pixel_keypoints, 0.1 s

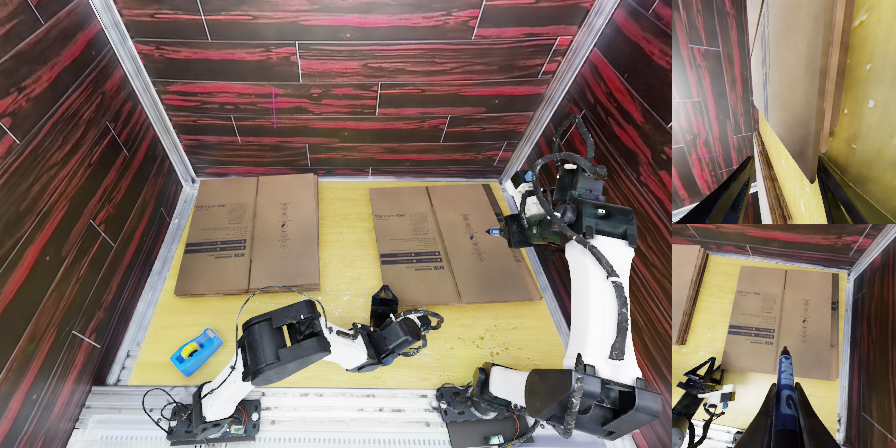R 371 14 714, -8 6 99, 99 -12 9, 18. L 132 201 894, 17 -50 85, 2 87 50, 64. Camera 874, -1 -61 -79

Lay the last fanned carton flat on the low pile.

R710506500666510501674509499 L548649501550619503552580498
